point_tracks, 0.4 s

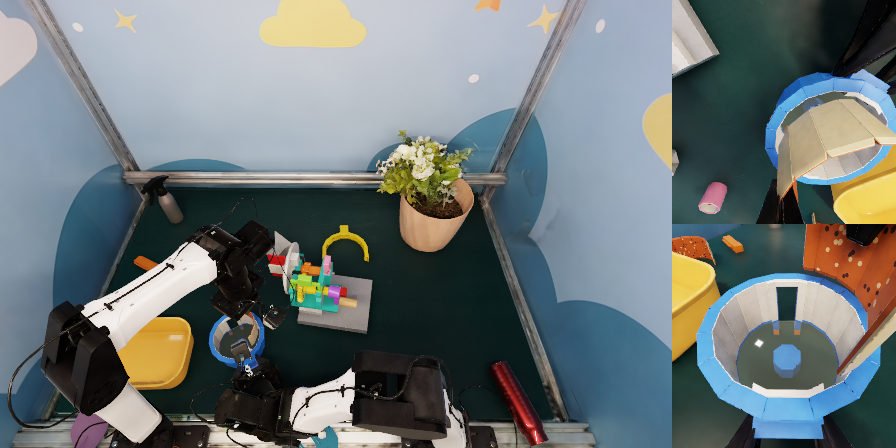R -198 322 819, -43 -27 86, 87 -38 31, 38. L -205 193 815, 0 62 78, -54 66 -53, 3. Camera 898, 0 -63 -77
0: (262.8, 401.2, 0.716)
1: (237.4, 371.3, 0.810)
2: (261.3, 358.4, 0.828)
10: (234.4, 282.5, 0.721)
11: (242.5, 312.6, 0.809)
12: (249.3, 304.7, 0.821)

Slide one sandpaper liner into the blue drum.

0: (262.9, 401.0, 0.716)
1: (245.4, 366.9, 0.816)
2: (253.6, 362.5, 0.823)
10: (236.8, 282.5, 0.722)
11: (244.5, 312.1, 0.811)
12: (251.0, 305.7, 0.821)
